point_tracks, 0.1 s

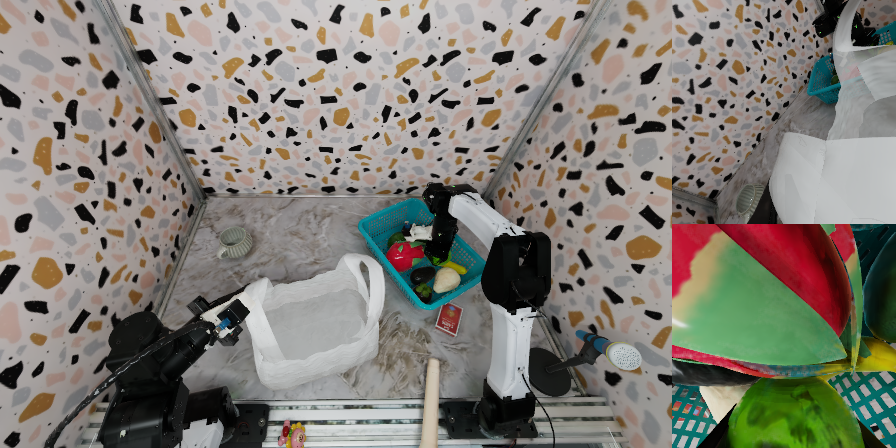R 318 94 858, 15 67 73, 47 -70 54, 65. L -173 128 531, 53 -53 66, 62 78 12, 7. Camera 794, 1 -64 -77
0: (442.9, 229.1, 0.770)
1: (433.9, 264.9, 0.835)
2: (441.3, 244.2, 0.881)
10: (192.0, 340.7, 0.451)
11: (251.3, 295.7, 0.532)
12: (242.0, 285.1, 0.529)

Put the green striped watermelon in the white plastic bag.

0: (441.5, 220.5, 0.708)
1: (424.5, 255.4, 0.784)
2: (433.1, 236.0, 0.824)
10: (191.9, 340.5, 0.451)
11: (250.0, 294.2, 0.532)
12: (243.2, 286.5, 0.529)
